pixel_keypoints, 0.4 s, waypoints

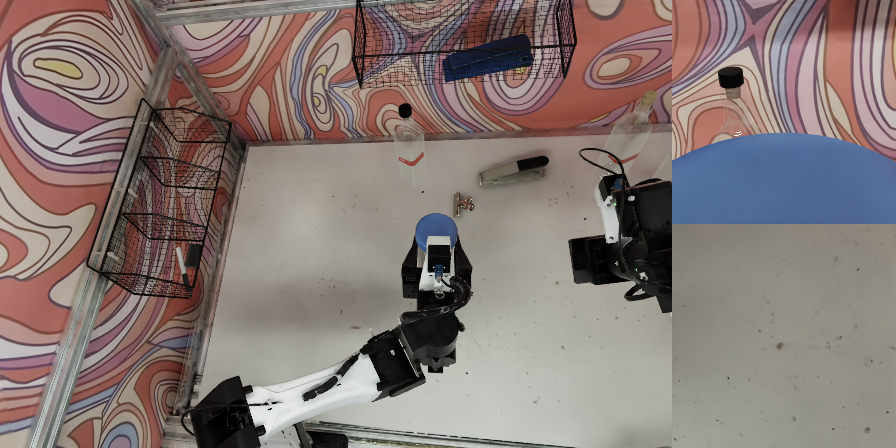R 415 44 761, 16 -3 99, 98 -15 -16, 85. L 161 28 795, 9 -88 46, 99 2 -17, 60. Camera 1064, -21 -44 -88

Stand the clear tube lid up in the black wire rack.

R800554500728549500804535500 L517549435510438452471463437
